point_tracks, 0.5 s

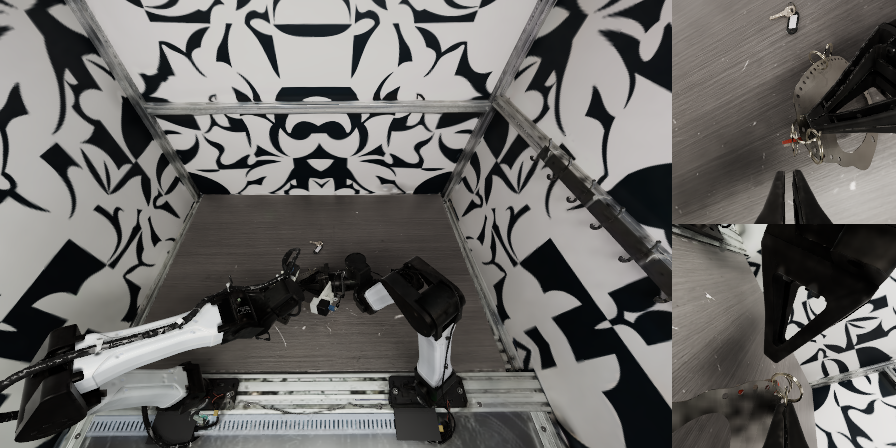R -106 182 727, -100 8 3, -9 -89 -45, 2. L -152 206 698, 6 1 100, 90 44 -6, 8. Camera 802, 1 -63 -78
0: (340.4, 281.7, 0.723)
1: (301.2, 287.4, 0.732)
2: (300.1, 281.8, 0.722)
10: (269.7, 309.4, 0.578)
11: (287.9, 297.4, 0.697)
12: (279.2, 292.9, 0.699)

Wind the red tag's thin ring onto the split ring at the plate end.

0: (340.4, 281.7, 0.723)
1: (301.2, 287.3, 0.732)
2: (300.1, 282.1, 0.723)
10: (271.9, 308.0, 0.578)
11: (290.5, 294.1, 0.697)
12: (281.7, 289.7, 0.698)
